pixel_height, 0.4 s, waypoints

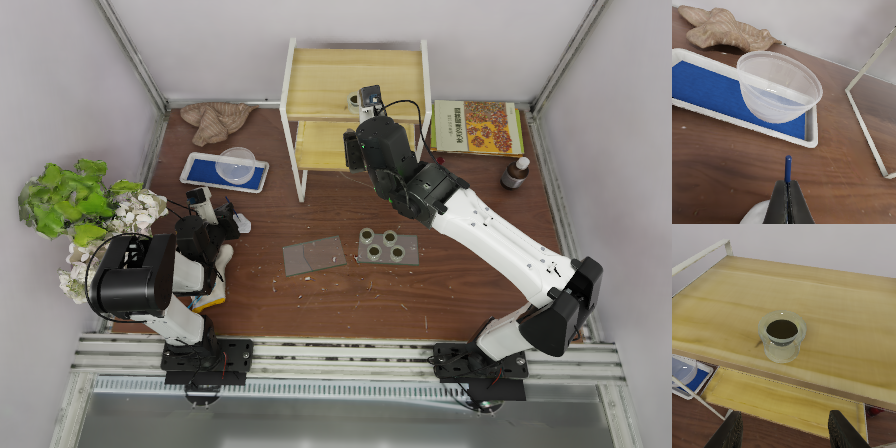R 44 606 512, -18 39 90, 98 -4 21, 56. L -292 886 505, 17 34 92, 95 -31 -5, 2. Camera 949, -2 89 46, 100 2 0

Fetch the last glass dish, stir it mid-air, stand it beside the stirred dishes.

R365125358504500504501 L229208064500500500498
